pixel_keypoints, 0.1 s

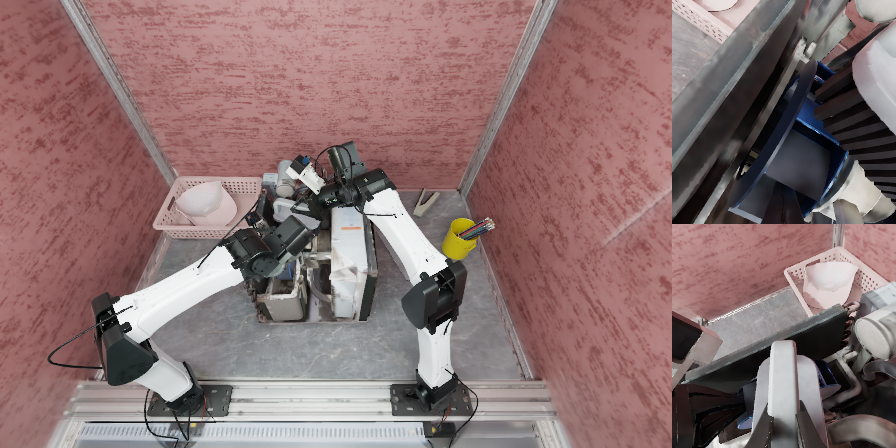R -100 -42 755, -83 22 51, 31 -58 75, 15. L -143 68 778, -8 -5 100, 84 -55 4, 0. Camera 885, 0 -62 -79

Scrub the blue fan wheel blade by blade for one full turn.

R486454518448478525451471510 L441554515447541513441547512
